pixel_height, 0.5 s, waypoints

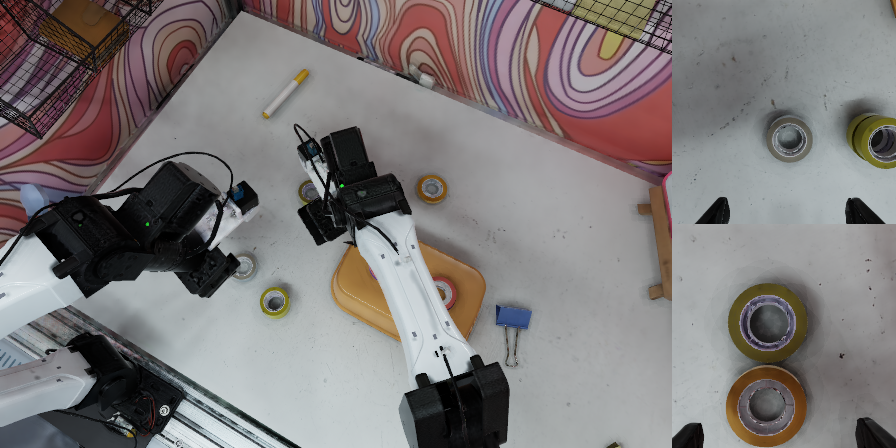R -12 696 302, -23 91 35, 83 -1 56, 81. L -178 623 200, 23 94 24, 67 3 -74, 60. Camera 742, -1 93 37, 100 1 0

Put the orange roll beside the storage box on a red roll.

R326206057504497503501 L220253119500500500501
